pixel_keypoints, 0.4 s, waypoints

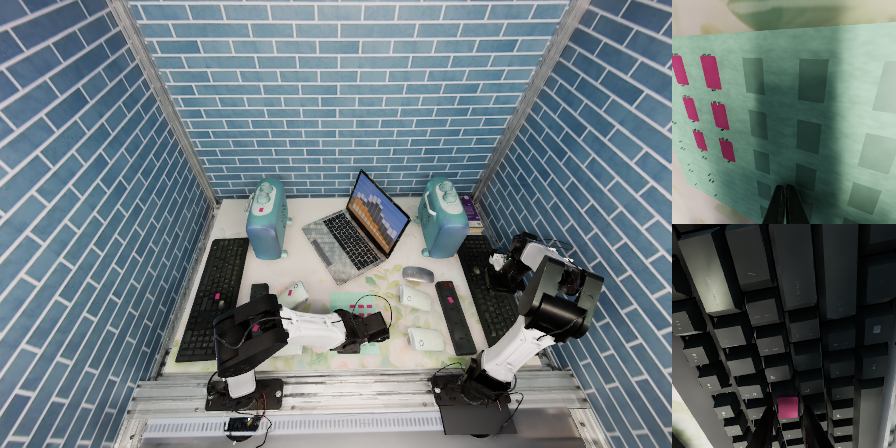R 524 223 917, 2 62 78, 99 12 -12, 21. L 37 331 857, 3 25 97, 1 97 -25, 0. Camera 884, 0 -64 -77

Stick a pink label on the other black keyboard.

R674572494652598492662600494 L512667505512666503512656504
